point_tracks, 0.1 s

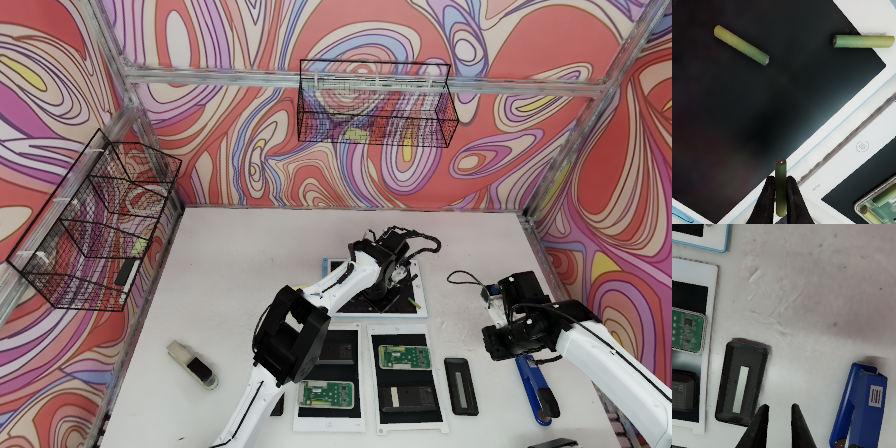R 345 270 814, -7 47 88, 98 -13 15, 17. L 100 202 949, 10 55 83, 68 57 -46, 7. Camera 894, 3 -66 -75
0: (521.0, 335.5, 0.709)
1: (485.4, 348.3, 0.811)
2: (501.1, 345.2, 0.817)
10: (374.6, 283.2, 0.849)
11: (379.1, 306.3, 0.943)
12: (371.5, 299.5, 0.955)

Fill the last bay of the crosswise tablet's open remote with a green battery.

0: (521.1, 335.5, 0.709)
1: (485.6, 348.2, 0.811)
2: (500.9, 345.2, 0.817)
10: (386.9, 301.4, 0.798)
11: (393.7, 325.5, 0.886)
12: (390.6, 318.1, 0.899)
